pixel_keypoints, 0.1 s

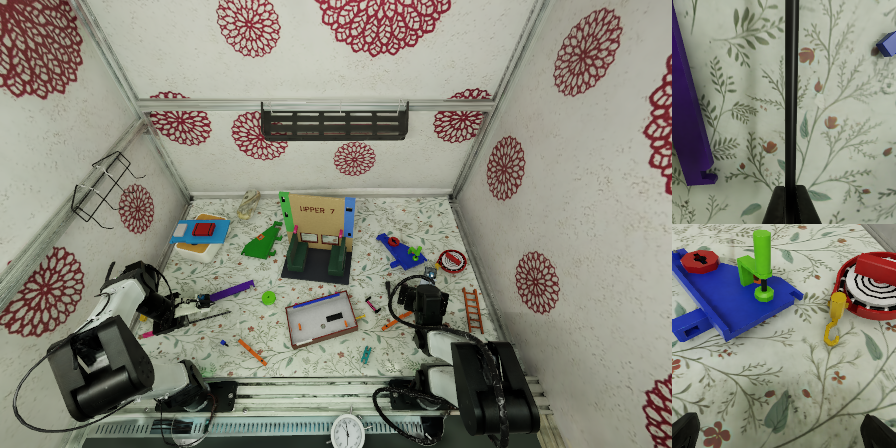R 274 210 907, 21 -28 94, 97 18 -16, 93. L -442 287 823, 15 59 79, 31 73 -61, 5. Camera 879, 0 -64 -77

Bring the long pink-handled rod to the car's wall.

R588629500 L324625501351651504351643498
